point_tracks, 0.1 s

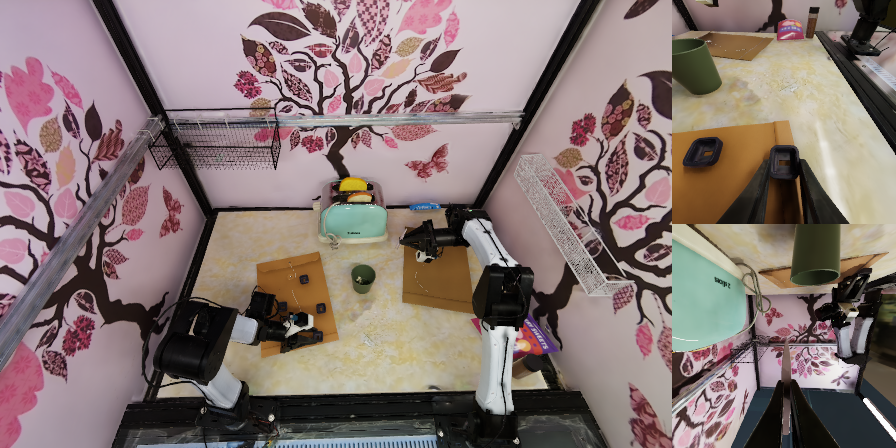R 210 50 876, -98 8 18, -6 75 -66, 9. L -71 339 862, 90 26 35, 5 75 -67, 30. Camera 907, 0 -65 -76
0: (445.0, 237.1, 0.854)
1: (403.7, 236.4, 0.886)
2: (404.7, 243.8, 0.867)
10: (273.9, 330.7, 0.820)
11: (312.5, 344.0, 0.846)
12: (312.6, 327.5, 0.879)

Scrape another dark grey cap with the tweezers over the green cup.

0: (445.0, 237.1, 0.854)
1: (403.9, 237.5, 0.883)
2: (404.5, 242.6, 0.870)
10: (273.4, 330.5, 0.822)
11: (311.6, 341.1, 0.856)
12: (311.4, 328.2, 0.882)
